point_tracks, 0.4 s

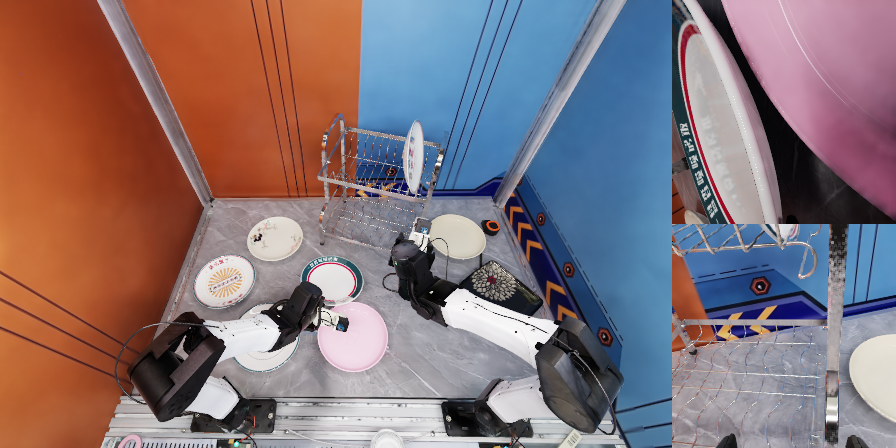R 202 42 821, 19 -56 81, 97 22 -8, 50. L -51 230 905, 30 -5 95, -30 94 14, 4. Camera 889, -2 -64 -77
0: (411.3, 269.6, 0.724)
1: (398.1, 236.5, 0.824)
2: (423.8, 242.3, 0.819)
10: (302.8, 314.8, 0.791)
11: (317.8, 305.1, 0.907)
12: (320.2, 297.7, 0.904)

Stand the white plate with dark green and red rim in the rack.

0: (406.7, 281.8, 0.761)
1: (399.2, 249.8, 0.864)
2: (424.0, 256.3, 0.850)
10: (304.1, 310.4, 0.779)
11: (321.1, 295.7, 0.893)
12: (322.5, 289.6, 0.888)
